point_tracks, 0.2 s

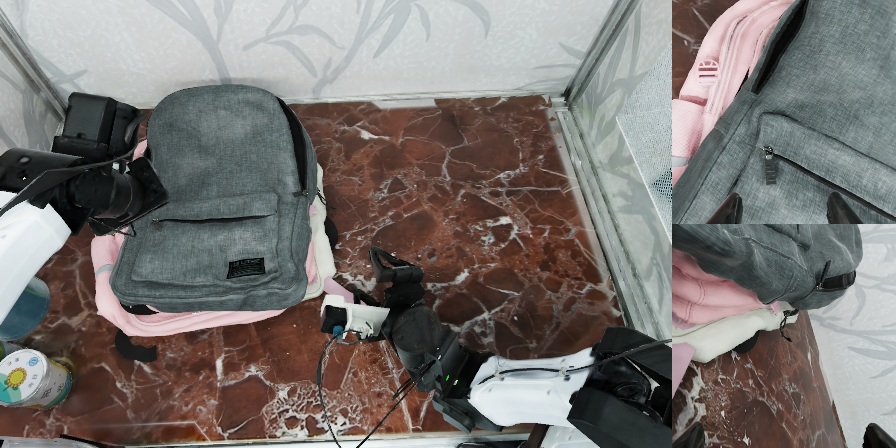R 52 80 728, -41 -62 67, 27 -78 -56, 89. L -287 -35 679, -13 1 99, 86 -50 12, 46. Camera 789, -2 -48 -87
0: (407.7, 334.2, 0.648)
1: (358.6, 298.7, 0.759)
2: (379.9, 248.8, 0.698)
10: (112.5, 194.5, 0.560)
11: (161.1, 189.1, 0.683)
12: (120.1, 211.3, 0.675)

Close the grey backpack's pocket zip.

0: (391.1, 351.4, 0.643)
1: (345.3, 307.7, 0.751)
2: (353.9, 266.2, 0.679)
10: (112.6, 184.0, 0.565)
11: (159.9, 197.2, 0.688)
12: (122.5, 217.2, 0.676)
